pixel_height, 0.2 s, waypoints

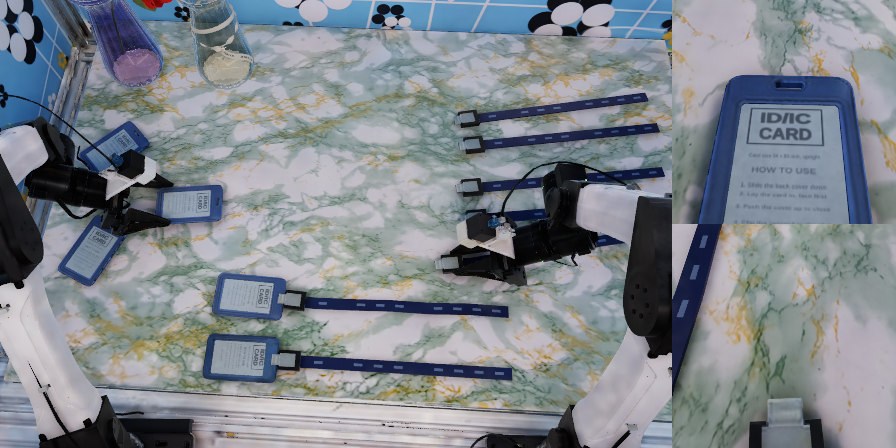R 186 829 286, -82 57 -4, -1 6 100, 29. L -296 829 391, 85 53 4, 8 -5 -100, 68. Camera 852, -1 92 39, 100 1 0

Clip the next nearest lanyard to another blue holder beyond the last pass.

R438249045507511505486 L162192069505500492485
